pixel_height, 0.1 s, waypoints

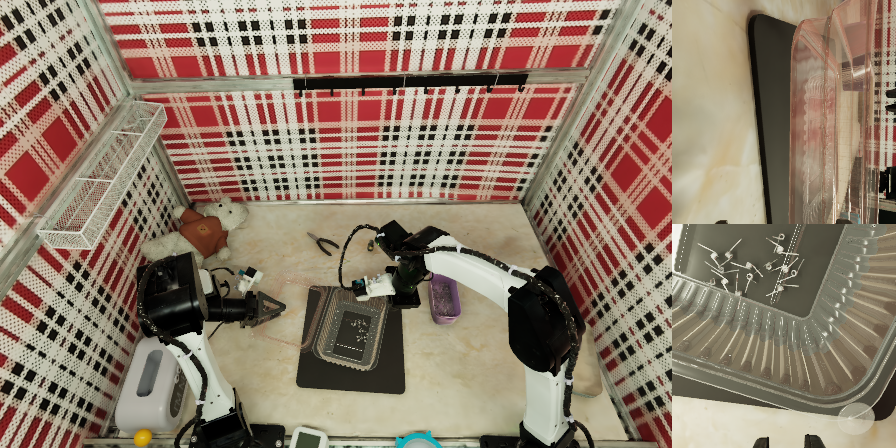R 118 800 440, -18 98 0, -7 -1 100, 17. L -176 850 452, 91 39 17, 41 -91 -11, 48. Camera 899, -2 75 66, 100 3 0

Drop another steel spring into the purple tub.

R379311100500471495501 L278311049500500500501
